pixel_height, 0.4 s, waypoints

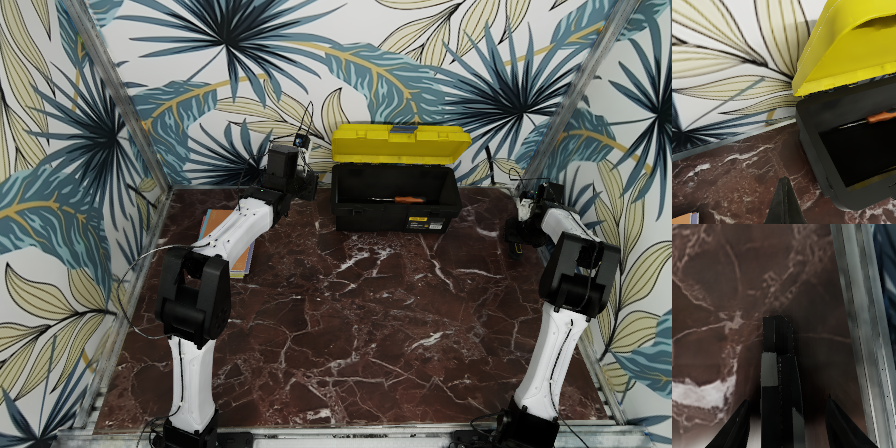R 532 883 658, 6 90 43, 99 0 -15, 55. L -66 678 696, 28 49 83, 95 0 -32, 0. Camera 897, 1 78 62, 100 -1 0

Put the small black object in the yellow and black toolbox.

R515240013499499500445 L307176219500500500500
